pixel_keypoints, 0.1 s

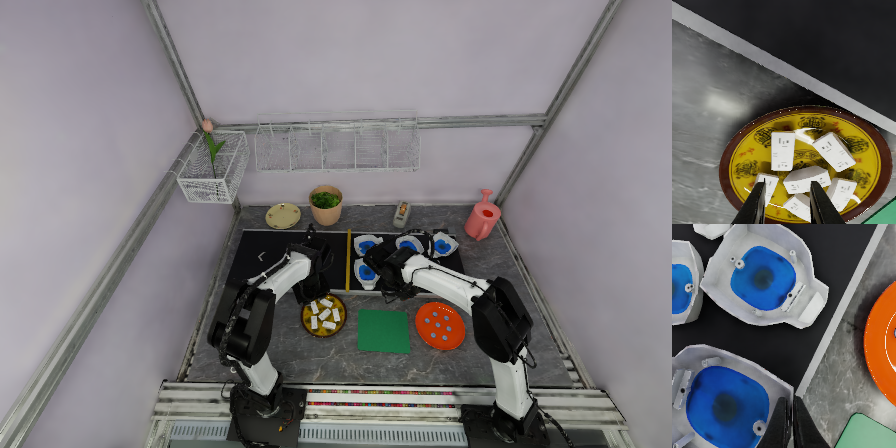R 232 191 887, 43 28 86, 40 80 -45, 5. L -72 244 882, 3 65 76, 91 -32 24, 28. Camera 894, -3 -65 -76

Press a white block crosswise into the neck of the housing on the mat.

R566603431570599443573606449 L474586500484610499472617501
